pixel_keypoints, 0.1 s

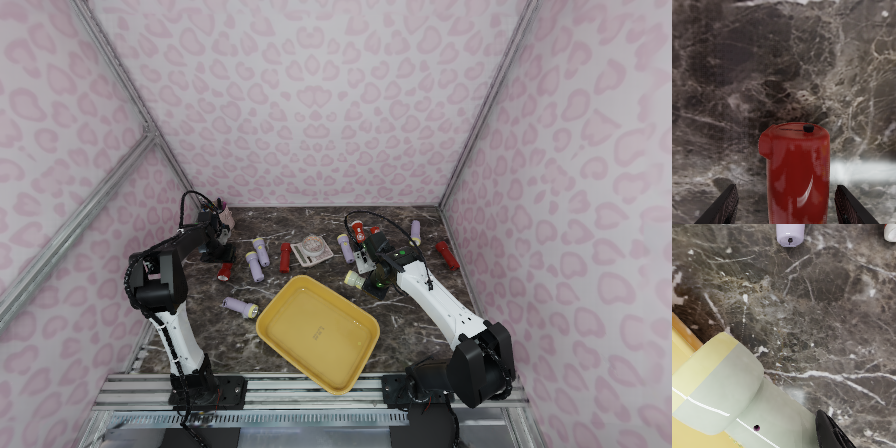R 112 201 806, -15 47 87, 48 -73 48, 37. L -434 142 1001, 0 48 88, 100 2 -1, 62. Camera 898, 0 -63 -77

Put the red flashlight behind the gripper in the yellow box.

R536615443525631463529623441 L380538507401556506384555506
